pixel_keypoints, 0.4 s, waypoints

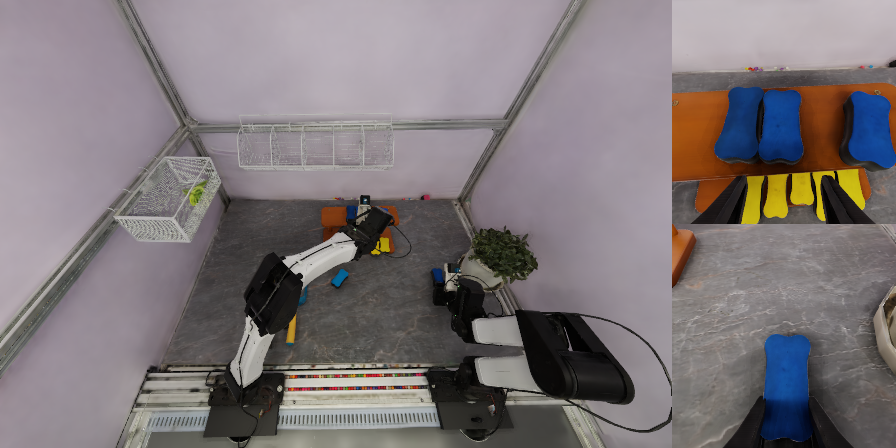R 378 217 818, 3 -27 96, 100 4 -2, 29. L 93 2 805, 4 -26 96, 100 2 -3, 58. Camera 794, 0 -64 -77

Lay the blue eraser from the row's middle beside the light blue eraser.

R619619503594588503612590503 L527504535538491529514491531
